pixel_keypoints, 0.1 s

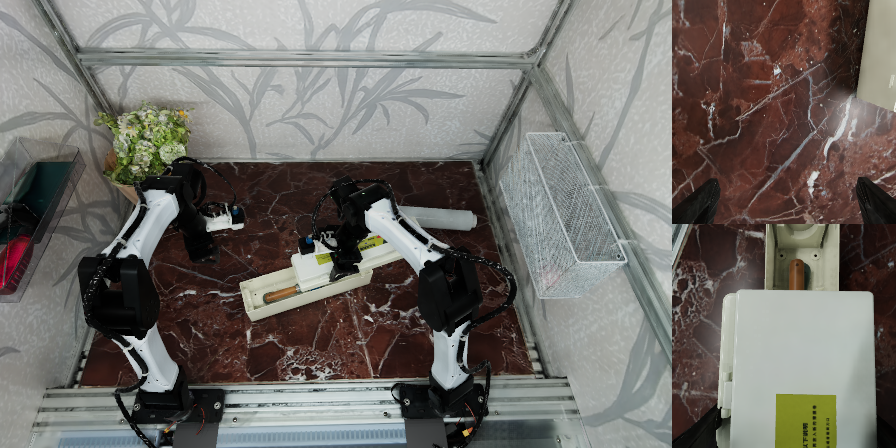R -21 97 951, -47 62 62, -34 -78 52, 85. L -317 53 982, 14 50 85, 34 79 -52, 94. Camera 991, 3 -54 -84

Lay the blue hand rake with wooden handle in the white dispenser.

R496519500478577516471544492 L355495500380561498373502502
